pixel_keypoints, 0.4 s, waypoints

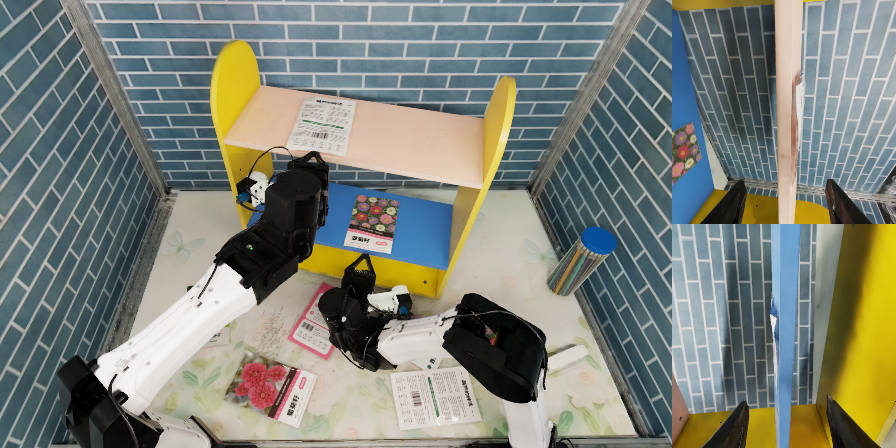R 64 97 883, 24 -67 70, -1 72 70, 54. L -39 -95 695, 12 -67 74, 3 -74 -67, 57. Camera 882, 1 -64 -77

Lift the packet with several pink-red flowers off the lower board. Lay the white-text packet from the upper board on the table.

R521604531533528532530556525 L467458541479374541479423531
